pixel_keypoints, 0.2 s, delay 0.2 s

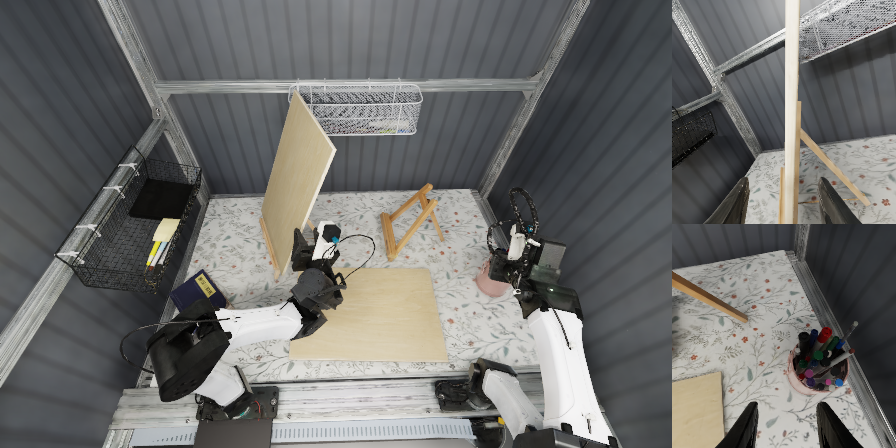R 436 95 757, 23 -15 96, 96 18 -21, 41. L -74 23 733, -33 -78 53, 85 -1 52, 45. Camera 876, -1 -64 -77

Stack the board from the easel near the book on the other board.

R686570482657540480679546485 L485576500483513503458514497
